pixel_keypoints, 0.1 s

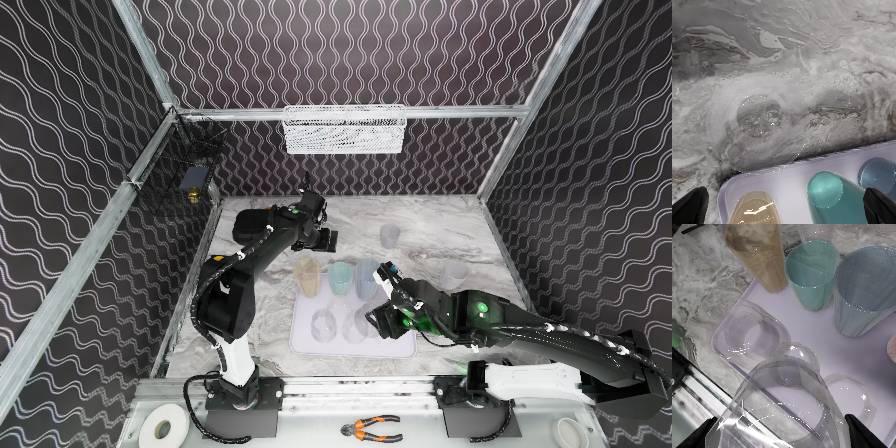R 106 205 665, -49 16 85, 80 -29 52, 68. L -52 69 896, 23 32 92, 97 3 -25, 94. Camera 881, -1 -63 -77

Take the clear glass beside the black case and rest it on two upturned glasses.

R576632532534640547558613527 L474512510500530516466524508
